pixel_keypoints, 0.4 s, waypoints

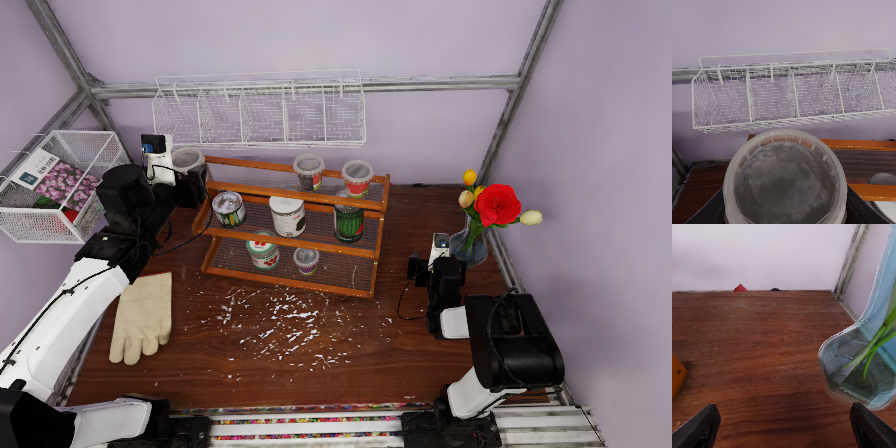R 258 87 928, 15 -49 86, 99 5 -14, 92. L -306 -116 728, 13 -66 74, 99 10 -8, 61. Camera 871, 0 -65 -76

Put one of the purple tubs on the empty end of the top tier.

R602593500 L343436568386395564354391565
